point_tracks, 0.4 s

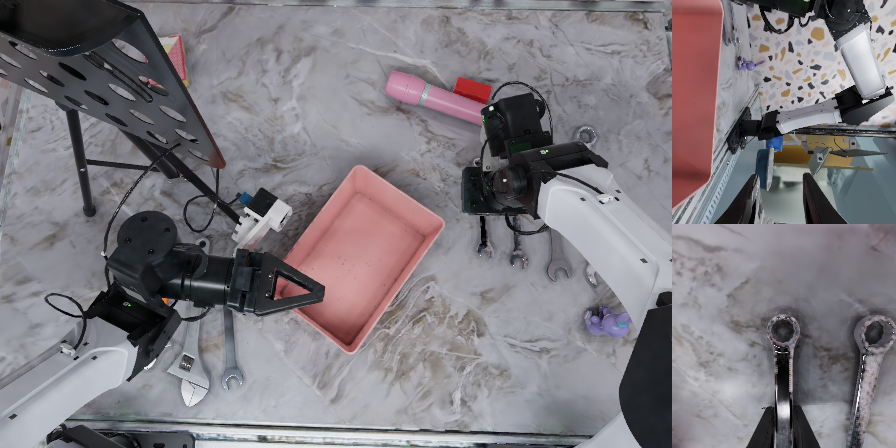R 229 -43 770, 1 4 100, 100 2 -1, 12. L -27 80 577, 99 13 2, 6 -26 -97, 33. Camera 755, -1 -26 -97
0: (509.2, 187.6, 0.650)
1: (472.8, 196.5, 0.770)
2: (493.3, 196.9, 0.769)
10: (210.3, 279.5, 0.574)
11: (313.2, 290.1, 0.551)
12: (312.6, 295.6, 0.602)

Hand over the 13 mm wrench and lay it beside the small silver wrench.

0: (510.1, 188.6, 0.650)
1: (467.6, 197.9, 0.770)
2: (499.6, 198.7, 0.770)
10: (210.3, 279.6, 0.574)
11: (313.2, 290.1, 0.551)
12: (312.6, 295.7, 0.602)
